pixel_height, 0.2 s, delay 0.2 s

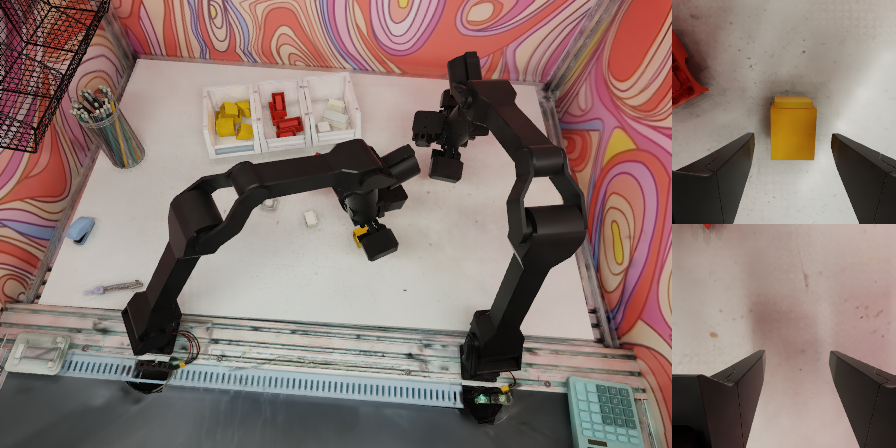R 245 711 573, -4 94 34, 18 -33 93, 43. L 77 761 396, 12 99 5, 39 -1 -92, 50. Camera 811, 2 88 47, 100 -2 0

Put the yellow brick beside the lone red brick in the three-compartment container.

R441147100500500500501 L364234028500501500459
